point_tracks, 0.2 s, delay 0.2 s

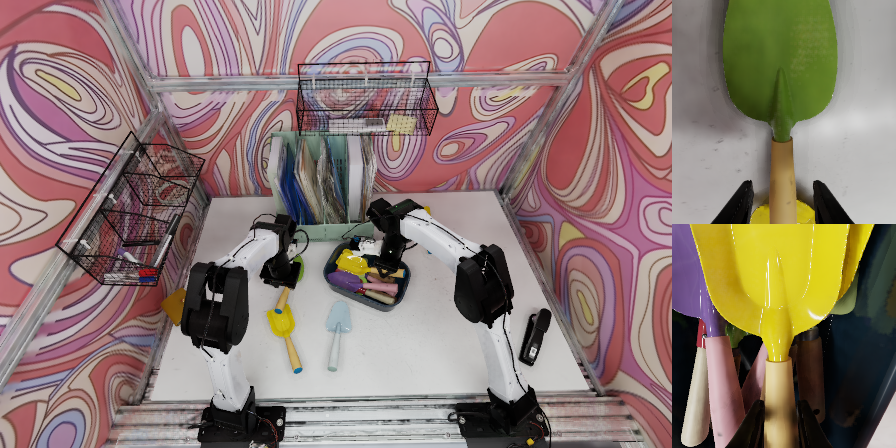R 144 137 925, -7 67 74, 35 -67 65, 22. L -149 181 919, 2 64 77, 98 13 -14, 40. Camera 872, -2 -63 -78
0: (392.9, 244.9, 0.837)
1: (382.7, 275.7, 0.911)
2: (386.3, 264.7, 0.939)
10: (278.7, 263.2, 0.827)
11: (295.2, 287.0, 0.915)
12: (275.5, 283.7, 0.923)

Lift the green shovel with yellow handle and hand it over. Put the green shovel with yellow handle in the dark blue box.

0: (391.7, 245.8, 0.836)
1: (379.8, 274.7, 0.917)
2: (385.3, 259.7, 0.948)
10: (281.5, 267.9, 0.861)
11: (291.5, 289.3, 0.952)
12: (283.9, 288.1, 0.955)
